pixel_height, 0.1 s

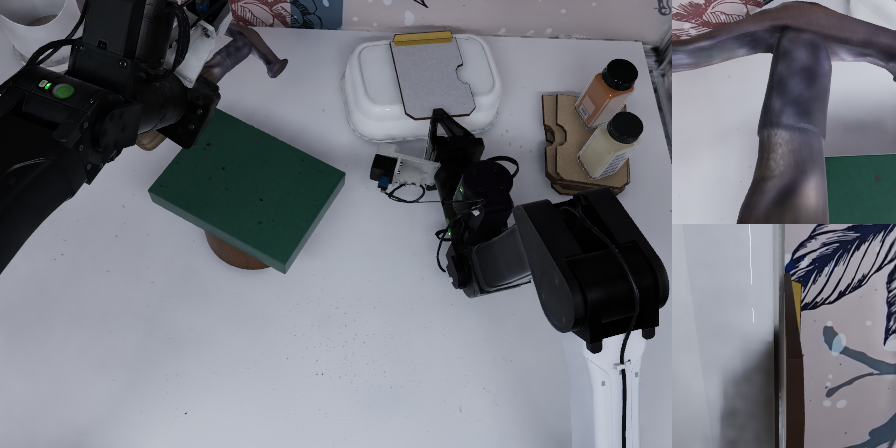R 180 759 560, -15 3 99, -1 -100 3, 5. L -135 586 465, 20 71 68, 85 22 -48, 31. Camera 833, 4 89 45, 100 -4 0

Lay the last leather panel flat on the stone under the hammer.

R447102106502503501495 L193089248500500500470
